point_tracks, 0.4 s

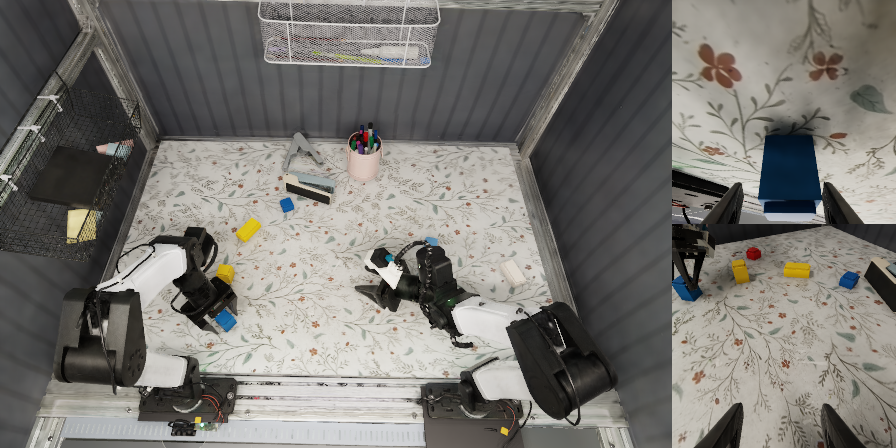R 68 127 933, -82 -9 56, 43 -75 51, 54. L -258 221 927, 26 70 67, 64 -64 42, 53. Camera 940, 1 -54 -84
0: (413.7, 288.5, 0.866)
1: (358.9, 292.4, 0.914)
2: (371.4, 266.2, 0.951)
10: (198.2, 289.1, 0.847)
11: (235.5, 308.5, 0.942)
12: (211.3, 332.1, 0.911)

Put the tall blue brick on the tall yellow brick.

0: (413.7, 288.6, 0.866)
1: (359.0, 292.3, 0.914)
2: (371.4, 266.4, 0.951)
10: (199.6, 288.2, 0.854)
11: (236.3, 307.2, 0.950)
12: (212.7, 330.6, 0.919)
